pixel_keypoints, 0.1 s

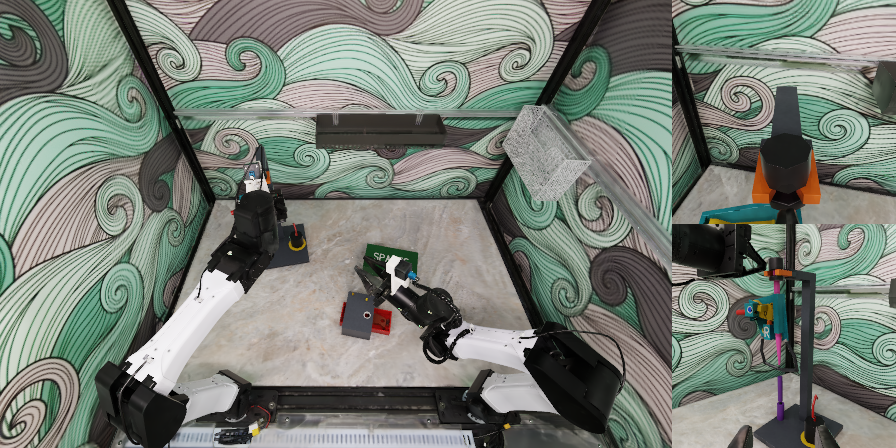R 66 99 707, -76 -62 19, 62 -60 50, 33. L -178 -87 700, -20 -68 70, 98 -16 12, 0. Camera 879, 0 -64 -77

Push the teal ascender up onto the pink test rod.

R567610500520574497534549502 L428497500431445501422447500
